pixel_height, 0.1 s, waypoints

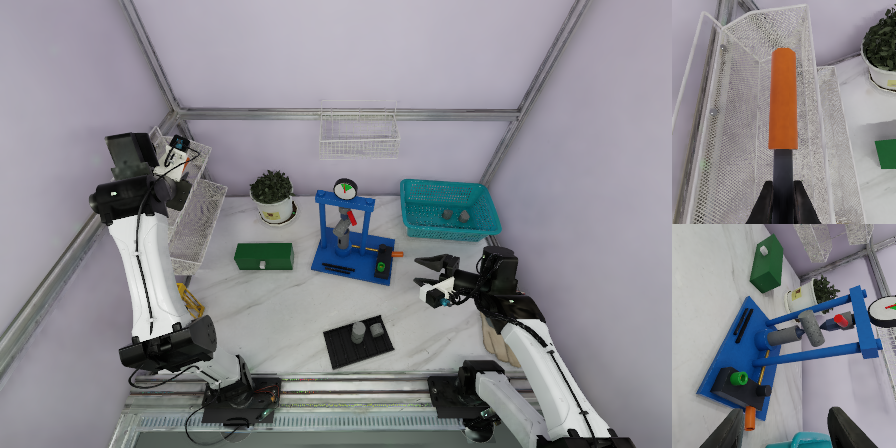R 223 636 362, -79 35 50, -5 -86 52, 56. L -392 450 482, -34 59 73, 85 52 -3, 12. Camera 869, 0 77 63, 100 0 0

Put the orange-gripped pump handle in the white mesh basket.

R419271232501500500499 L156179424503507502488
